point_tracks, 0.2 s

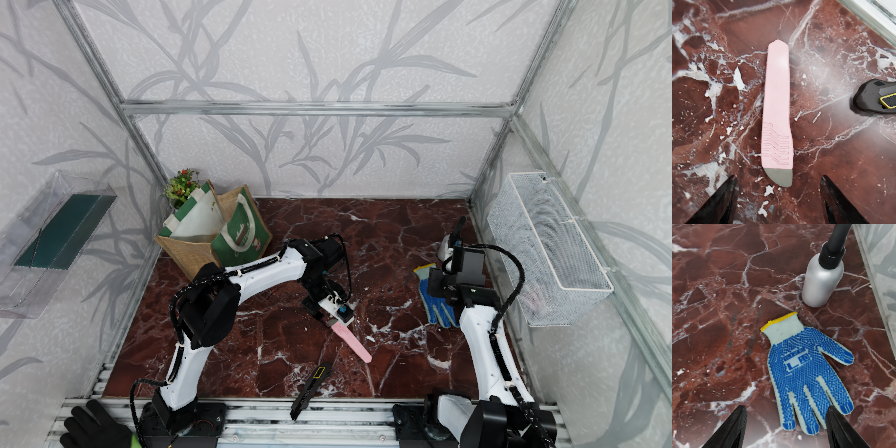R 287 147 864, 9 -1 100, 99 11 -9, 58. L -7 256 897, 36 81 47, -72 56 -40, 58. Camera 929, 0 -63 -78
0: (456.6, 288.5, 0.745)
1: (429.0, 277.5, 0.868)
2: (458.9, 281.1, 0.861)
10: (316.7, 285.6, 0.841)
11: (323.2, 326.5, 0.882)
12: (343.7, 307.5, 0.913)

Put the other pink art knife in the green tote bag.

0: (456.6, 288.4, 0.745)
1: (429.0, 277.5, 0.868)
2: (458.9, 281.0, 0.861)
10: (319.4, 287.2, 0.851)
11: (325.0, 328.7, 0.887)
12: (345.6, 310.2, 0.920)
